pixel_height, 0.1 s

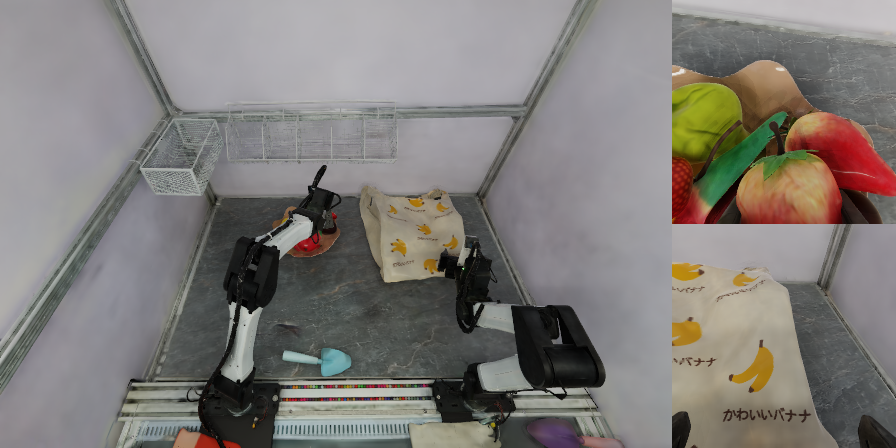R 395 764 500, 26 31 91, 96 -11 -24, 96. L -71 778 665, -4 73 69, 99 -6 12, 44. Camera 882, -1 77 64, 100 1 0

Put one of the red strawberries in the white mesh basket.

R462254118 L318218114501501499497
